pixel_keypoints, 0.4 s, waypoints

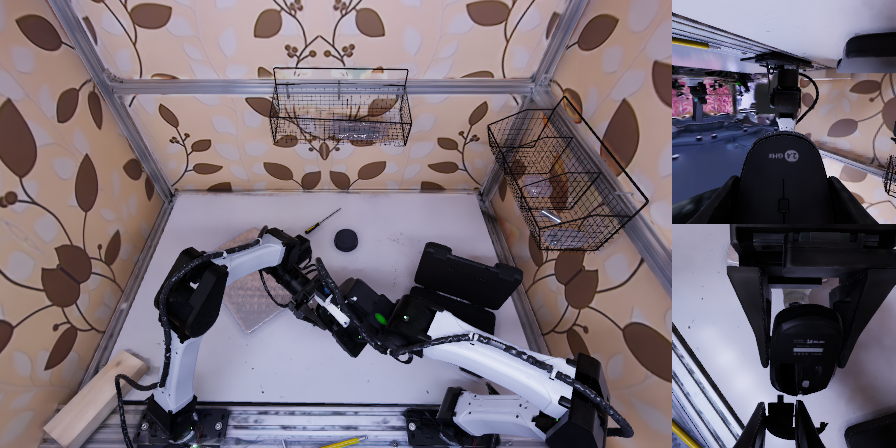R 13 226 739, -41 28 87, 64 -59 49, 18. L -11 213 792, 75 63 -19, 63 -59 50, 58. Camera 893, -1 -63 -77

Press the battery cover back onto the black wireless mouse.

R534649496501653501510637495 L459583502501626489492643517
